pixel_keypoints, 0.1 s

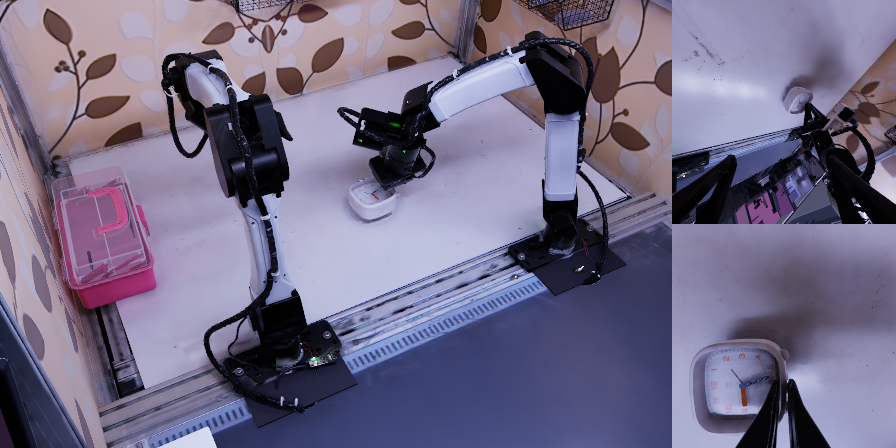R 115 -87 1371, -10 39 91, 89 -38 26, 6. L -116 -122 1219, 63 41 66, 43 -89 14, 92. Camera 950, 0 -72 -69

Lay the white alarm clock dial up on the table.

R567405505554446507562440505 L394359493454378496414449503
